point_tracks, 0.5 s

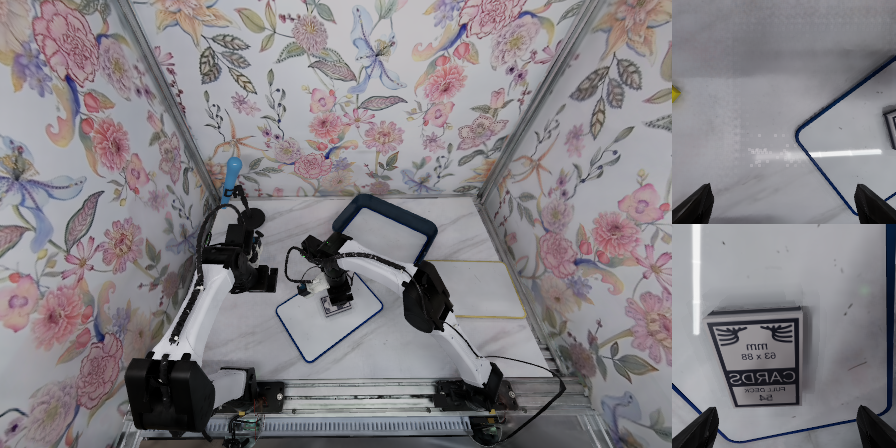R 4 211 894, 6 61 79, -29 -75 60, 90. L -222 172 801, 6 41 91, 100 -1 -6, 94. Camera 886, -1 -64 -77
0: (335.0, 272.5, 0.799)
1: (342.5, 306.4, 0.861)
2: (332.3, 275.5, 0.926)
10: (242.6, 274.3, 0.692)
11: (277.5, 284.6, 0.798)
12: (238.3, 284.5, 0.805)

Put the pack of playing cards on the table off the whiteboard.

0: (334.8, 276.4, 0.785)
1: (341.8, 311.1, 0.845)
2: (329.2, 280.0, 0.911)
10: (242.4, 274.3, 0.691)
11: (277.4, 284.5, 0.797)
12: (238.1, 284.4, 0.804)
